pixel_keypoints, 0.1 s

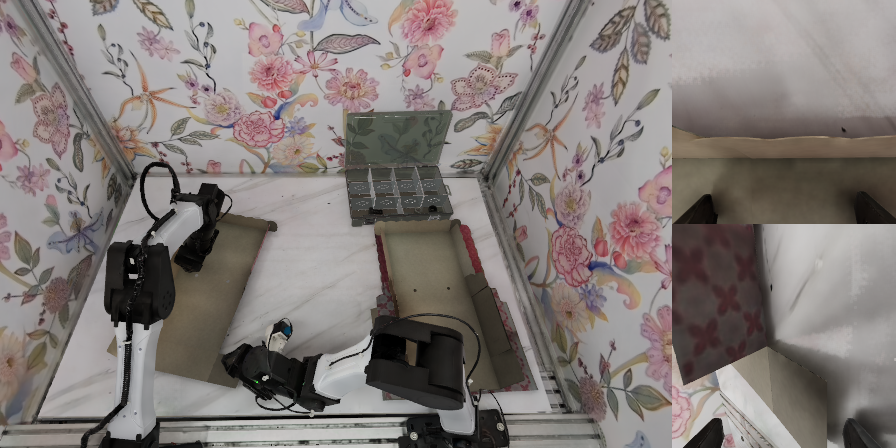R -214 312 834, -75 10 65, 53 68 51, 70. L -381 87 1036, -40 50 77, 20 -77 60, 80. Camera 900, 2 -61 -79

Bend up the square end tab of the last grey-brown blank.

R434725507384696503413727507 L365520506368527508352576503
